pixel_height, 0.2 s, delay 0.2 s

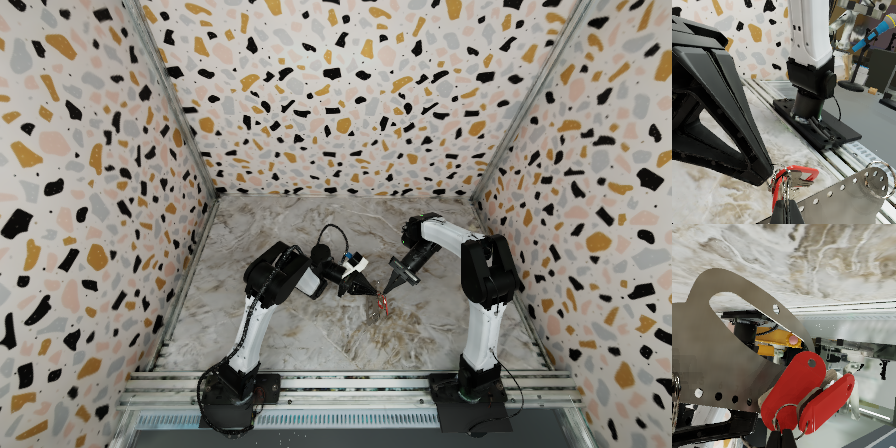R 168 744 376, -66 50 -56, 70 15 -69, 2. L 127 750 374, 87 -1 -50, -49 -18 -85, 2. Camera 874, 2 76 64, 100 -3 0

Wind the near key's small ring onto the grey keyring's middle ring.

R387290131501500500498 L373291124501499499498
